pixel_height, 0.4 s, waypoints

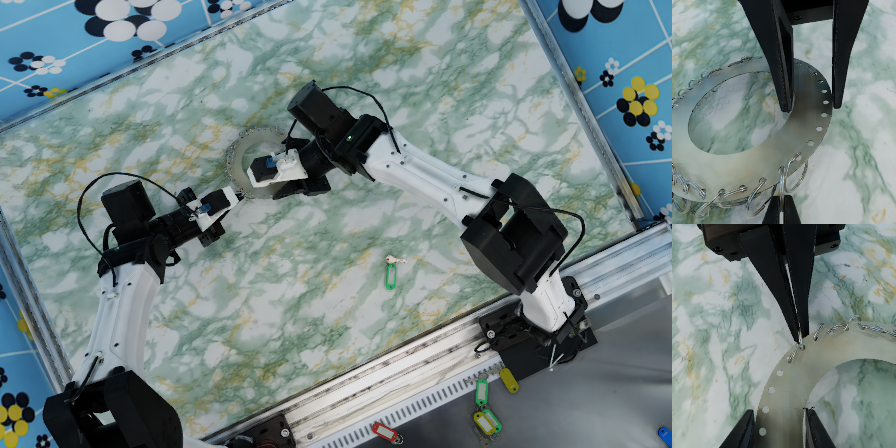R -109 759 100, -72 58 -38, -39 11 91, 27. L -186 773 80, 71 52 47, 48 12 -87, 2. Camera 815, 0 100 4, 100 0 0

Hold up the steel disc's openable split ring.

R274187076484495529473 L232200079510503481498
